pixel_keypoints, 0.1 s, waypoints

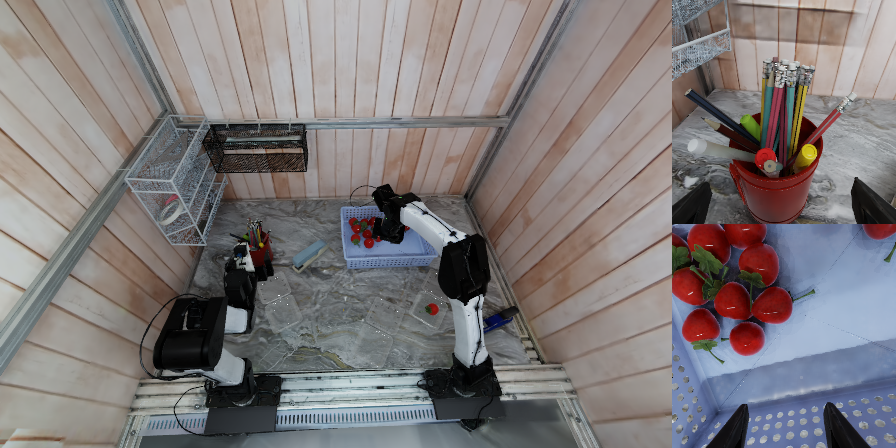R 173 53 977, -3 44 90, 97 22 -8, 53. L -278 105 909, -10 -65 75, 99 -11 4, 94. Camera 900, -1 -63 -78

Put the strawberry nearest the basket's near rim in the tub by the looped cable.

R545496542527517531549522538 L412590500
